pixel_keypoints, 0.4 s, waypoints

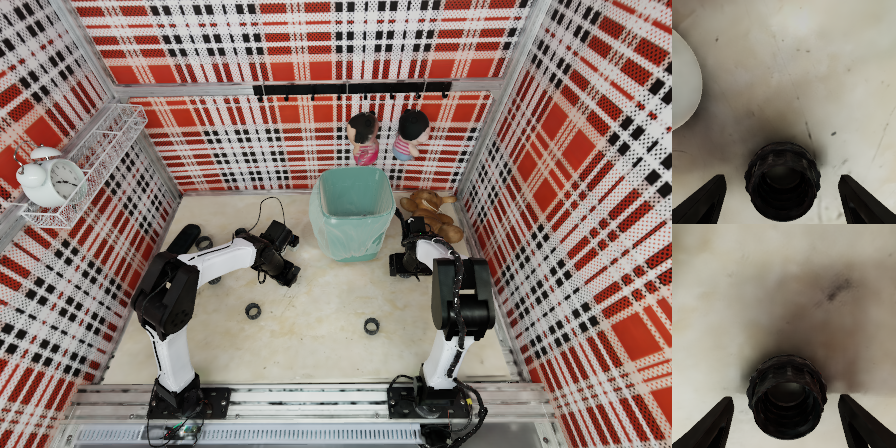R 230 154 987, 1 42 91, 100 -2 -1, 80. L -171 164 979, 14 44 89, 87 38 -32, 79. Camera 890, -2 -63 -78

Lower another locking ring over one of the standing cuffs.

R594547444566560455601562451 L414552447443579454414560453
